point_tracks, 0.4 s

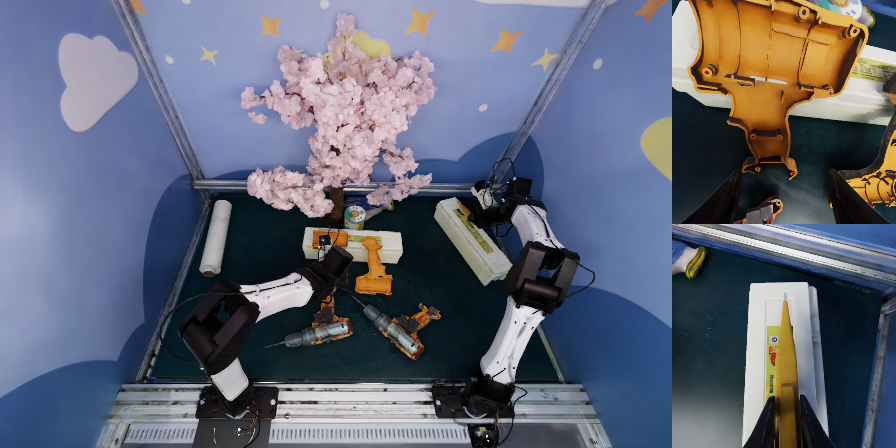R 481 -22 1009, -20 6 98, 95 -22 21, 17. L -10 141 917, 13 -8 99, 98 -11 -14, 70. Camera 882, 1 -64 -77
0: (499.4, 214.6, 0.892)
1: (469.0, 218.8, 1.006)
2: (477.9, 216.5, 1.013)
10: (326.7, 278.4, 0.799)
11: (347.0, 267.0, 0.911)
12: (319.2, 269.6, 0.924)

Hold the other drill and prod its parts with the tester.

0: (498.9, 214.5, 0.892)
1: (470.3, 218.2, 1.007)
2: (475.1, 217.0, 1.012)
10: (326.2, 279.4, 0.810)
11: (342.2, 266.1, 0.928)
12: (314.5, 269.9, 0.931)
